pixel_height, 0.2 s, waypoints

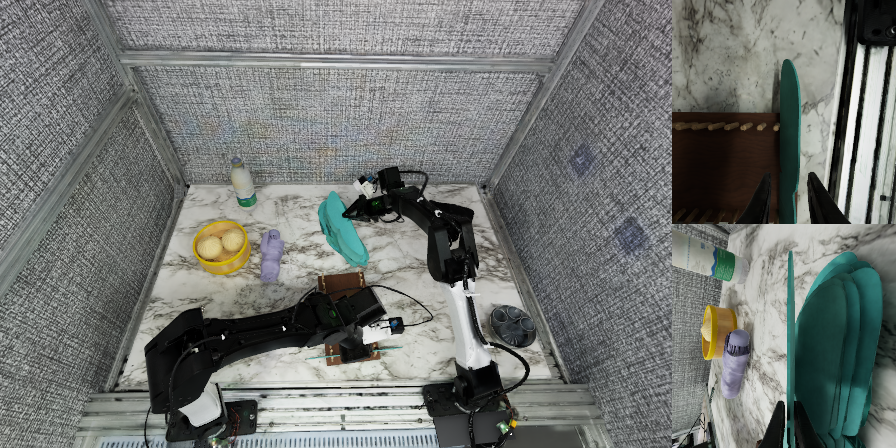R 56 820 673, -83 55 12, 56 78 28, 7. L 89 796 250, 41 91 6, 13 1 -99, 25. Camera 896, 2 79 61, 100 -3 0

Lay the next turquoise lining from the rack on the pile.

R349211094503502501518 L365349069499499499501
